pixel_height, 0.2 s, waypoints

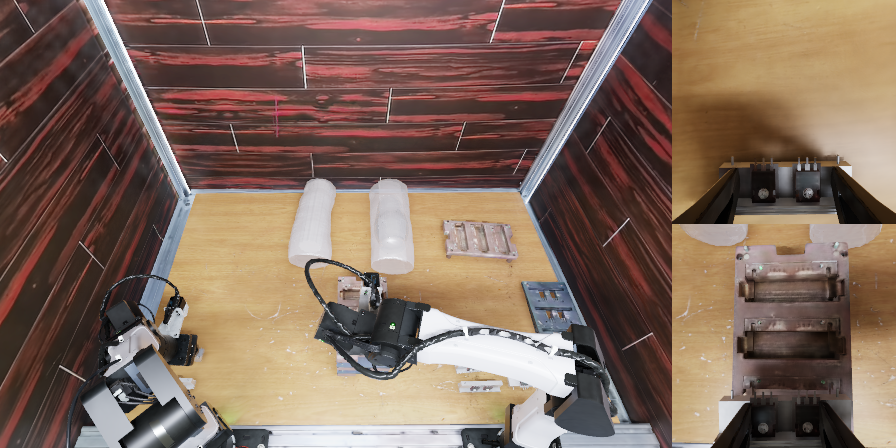R 54 706 292, -5 87 49, 100 7 0, 44. L -378 866 312, 2 94 33, 100 -1 -5, 61. Camera 890, 0 78 63, 100 1 0

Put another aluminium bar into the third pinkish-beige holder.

R364332179499500500456 L182349024500500500501
